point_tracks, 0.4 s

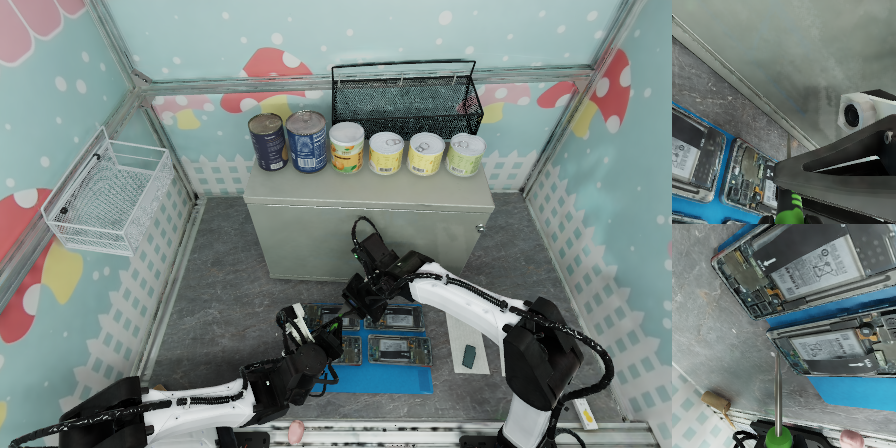R 21 205 831, -55 53 64, 71 71 1, 10. L -1 228 804, 43 -45 78, 56 -54 -62, 12. Camera 908, -3 -62 -78
0: (376.6, 290.4, 0.754)
1: (340.3, 307.0, 0.831)
2: (349.3, 316.0, 0.831)
10: (309.9, 364.8, 0.710)
11: (339.7, 321.8, 0.794)
12: (331.7, 326.9, 0.814)

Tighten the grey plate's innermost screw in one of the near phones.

0: (376.5, 290.4, 0.754)
1: (336.4, 303.3, 0.831)
2: (353.1, 320.0, 0.831)
10: (309.7, 364.7, 0.710)
11: (338.1, 322.7, 0.797)
12: (333.2, 326.0, 0.810)
